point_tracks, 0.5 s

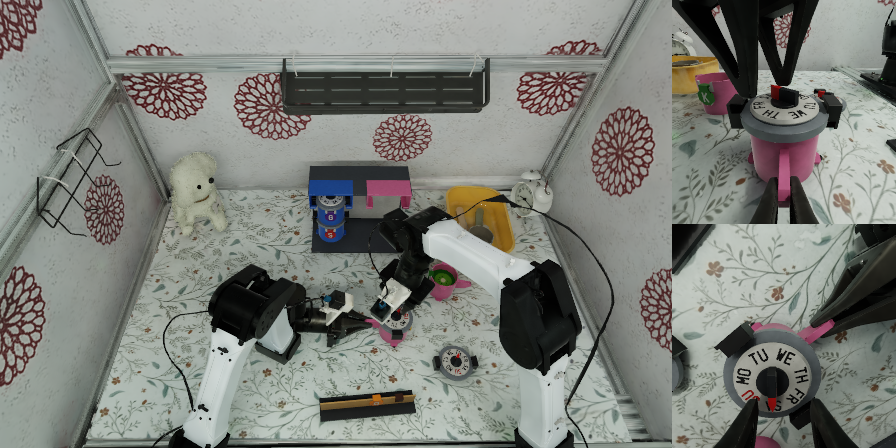R 137 179 891, -14 73 66, -77 -50 40, 40. L 69 229 928, 100 6 4, -2 76 -65, 7. Camera 897, 0 -64 -77
0: (411.7, 268.6, 0.812)
1: (408.9, 312.3, 0.879)
2: (386.5, 296.4, 0.904)
10: (314.1, 320.2, 0.923)
11: (366.0, 328.3, 0.919)
12: (365.7, 317.6, 0.937)

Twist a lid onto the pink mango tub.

0: (411.3, 270.7, 0.813)
1: (409.1, 315.4, 0.878)
2: (386.0, 300.3, 0.902)
10: (314.0, 320.2, 0.923)
11: (365.9, 326.9, 0.922)
12: (365.7, 319.0, 0.935)
